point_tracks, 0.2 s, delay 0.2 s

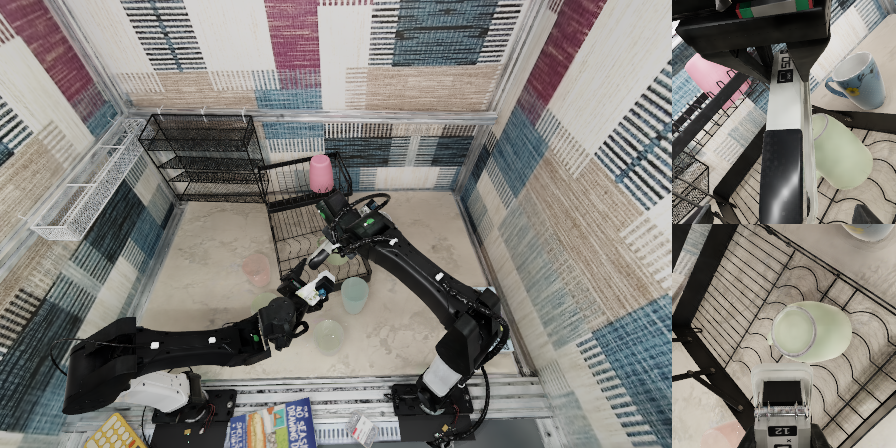R 13 32 792, -11 3 99, 72 69 6, 24. L -59 122 751, 35 -66 66, 71 65 28, 70. Camera 882, -1 -63 -78
0: (347.4, 236.7, 0.673)
1: (334.8, 230.3, 0.790)
2: (346.4, 241.5, 0.793)
10: (292.4, 311.7, 0.672)
11: (325.8, 281.9, 0.764)
12: (300.3, 260.8, 0.739)

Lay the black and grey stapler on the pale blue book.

0: (390.8, 226.6, 0.649)
1: (372.8, 234.7, 0.765)
2: (379.4, 238.7, 0.765)
10: (256.1, 322.6, 0.646)
11: (298.6, 308.4, 0.751)
12: (265.5, 279.9, 0.756)
